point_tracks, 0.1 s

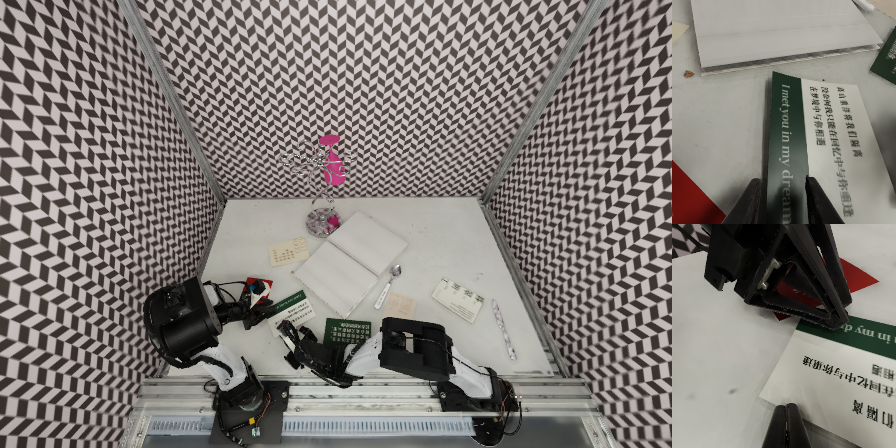R -159 345 842, -74 -13 66, 57 -63 52, 0. L -211 268 890, 77 7 63, 48 58 -65, 32. Camera 881, -1 -63 -78
0: (310.8, 354.2, 0.763)
1: (281.8, 339.6, 0.837)
2: (286.2, 334.1, 0.847)
10: (233.5, 311.8, 0.814)
11: (273.6, 313.2, 0.873)
12: (268.3, 300.7, 0.907)

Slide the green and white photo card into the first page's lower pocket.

0: (312.3, 354.7, 0.770)
1: (284.3, 340.4, 0.846)
2: (288.7, 334.9, 0.857)
10: (234.8, 314.2, 0.823)
11: (274.3, 315.1, 0.883)
12: (269.0, 302.7, 0.916)
